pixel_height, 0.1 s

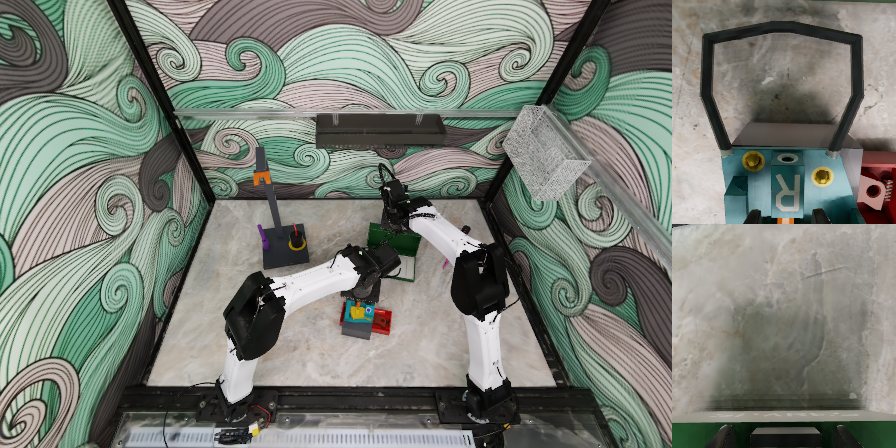R 199 752 633, 13 82 55, 98 -1 -22, 52. L 65 779 388, 4 97 24, 98 1 -18, 27. Camera 879, 0 77 64, 100 0 0

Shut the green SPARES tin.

R396224118500499501501 L360294095500501499501
